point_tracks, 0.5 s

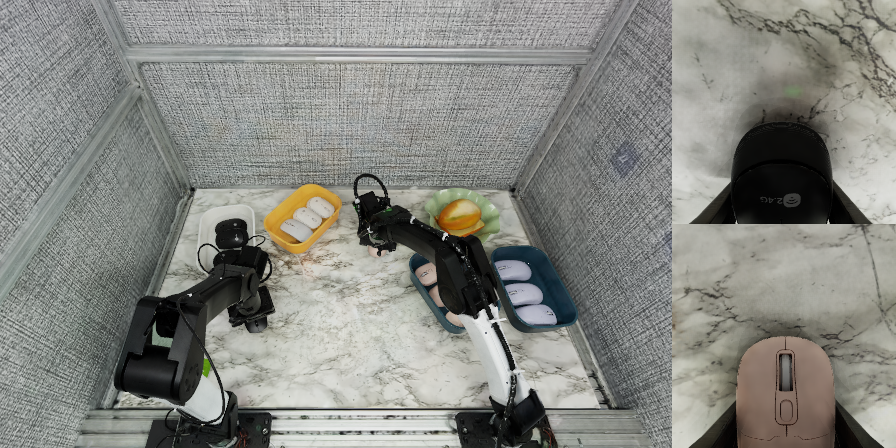R 132 49 1078, 10 19 98, 98 16 -13, 58. L -216 238 916, -7 51 86, 92 -29 25, 59. Camera 881, 1 -63 -77
0: (379.4, 233.6, 0.960)
1: (366.2, 237.9, 1.083)
2: (391.2, 242.0, 1.072)
10: (247.3, 299.6, 0.813)
11: (268.6, 309.1, 0.926)
12: (239.0, 319.9, 0.906)

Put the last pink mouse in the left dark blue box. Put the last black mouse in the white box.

0: (382.7, 216.8, 0.904)
1: (372.0, 224.0, 1.025)
2: (391.0, 227.0, 1.018)
10: (240.8, 284.6, 0.757)
11: (260.8, 297.7, 0.868)
12: (236.4, 306.5, 0.852)
